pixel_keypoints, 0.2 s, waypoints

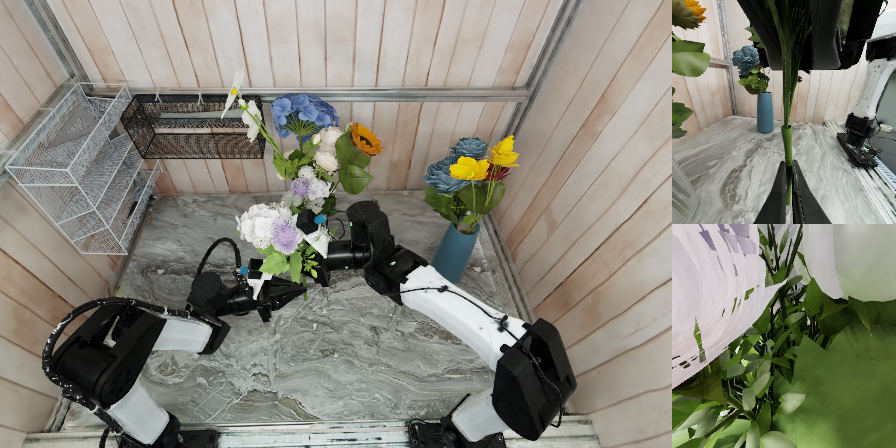R -101 67 697, -98 8 20, 8 -74 67, 14. L -77 140 779, 98 -17 4, 15 73 -66, 6. Camera 901, 0 -63 -77

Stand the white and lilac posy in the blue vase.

R509544497448555502449542488 L411610502465603503465592498
